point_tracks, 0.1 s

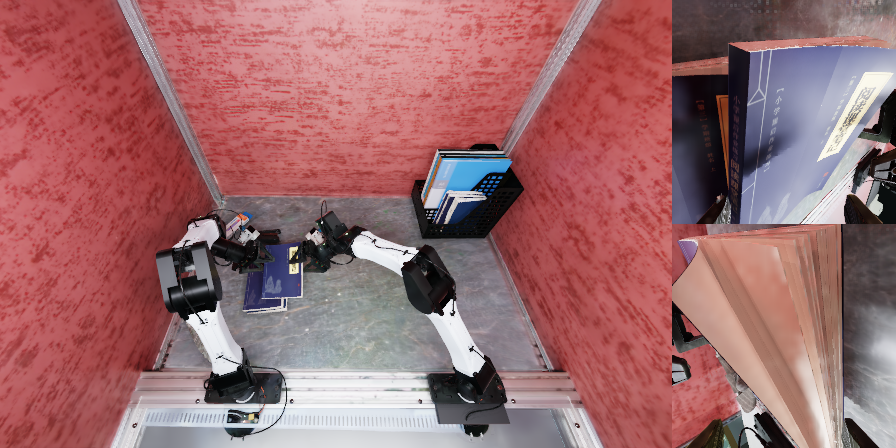R -121 136 896, -79 47 39, 60 51 62, 60. L -231 130 891, 72 39 57, 69 -50 -52, 59. Camera 883, 1 -63 -78
0: (327.7, 249.1, 0.850)
1: (290.9, 259.9, 0.872)
2: (307.4, 269.9, 0.921)
10: (231.4, 251.2, 0.822)
11: (272.6, 258.2, 0.870)
12: (259.2, 268.5, 0.912)

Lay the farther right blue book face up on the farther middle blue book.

0: (316.1, 247.6, 0.829)
1: (277.4, 256.8, 0.845)
2: (293.7, 266.3, 0.900)
10: (223.2, 256.0, 0.798)
11: (266.3, 262.8, 0.841)
12: (253.6, 273.8, 0.884)
